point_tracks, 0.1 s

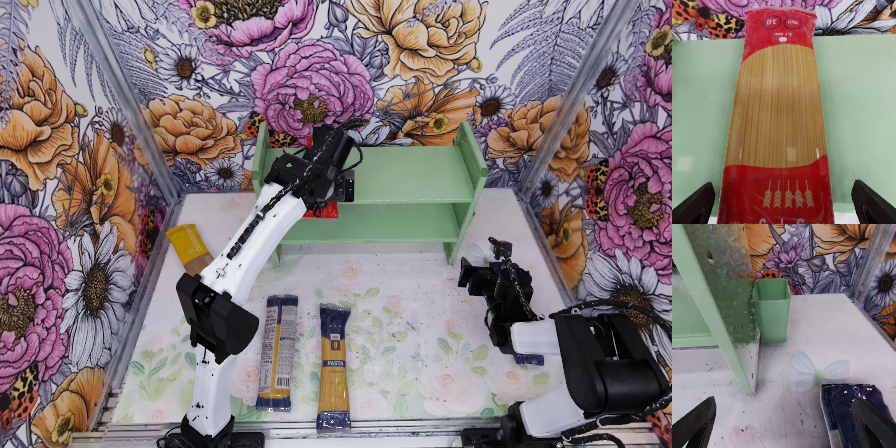R 371 98 940, 7 -53 85, 100 6 -4, 94. L -32 -86 833, 0 -10 100, 100 2 0, 94. Camera 894, 0 -64 -77
0: (498.0, 296.0, 0.839)
1: (460.6, 261.7, 0.943)
2: (506.6, 264.6, 0.938)
10: (319.0, 184.9, 0.713)
11: (347.0, 185.6, 0.833)
12: (295.9, 184.8, 0.833)

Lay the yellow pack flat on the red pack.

0: (498.0, 296.0, 0.839)
1: (460.6, 261.6, 0.943)
2: (506.6, 264.6, 0.938)
10: (313.5, 188.0, 0.654)
11: (344.2, 184.6, 0.773)
12: (289.0, 184.8, 0.772)
